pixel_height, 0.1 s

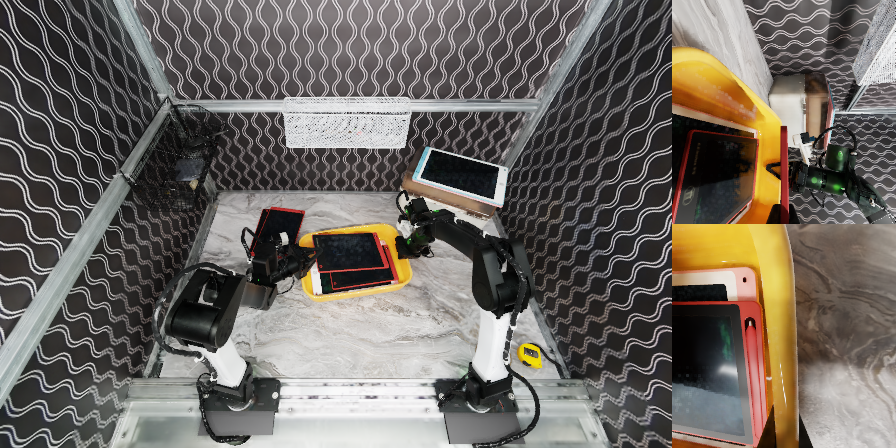R 222 834 525, -22 97 15, 97 19 15, 7. L -54 751 488, 79 18 59, 17 -98 8, 5. Camera 882, 0 78 62, 100 0 0

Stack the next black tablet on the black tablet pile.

R401257047498500499493 L307245159507481491495
